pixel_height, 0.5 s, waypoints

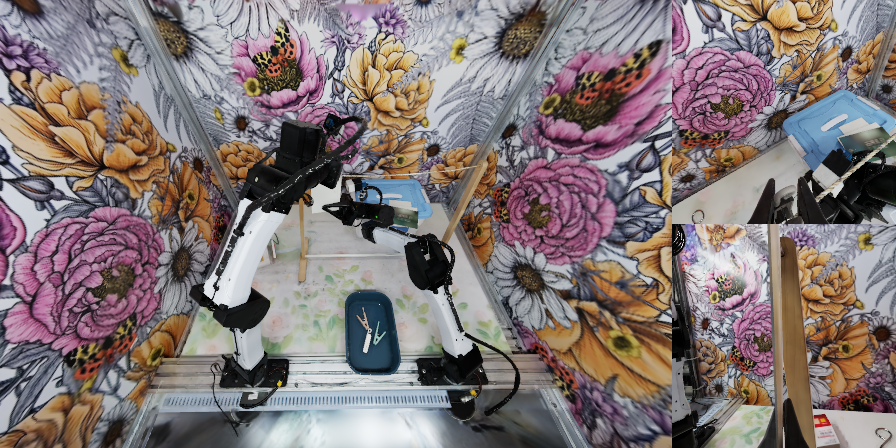R -31 476 479, -92 -34 -20, -25 9 96, 2. L -8 313 486, 37 35 86, 87 17 -45, 18. Camera 795, 0 76 65, 100 0 0

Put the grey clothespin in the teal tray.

R326207319500500500498 L331151519512500493497
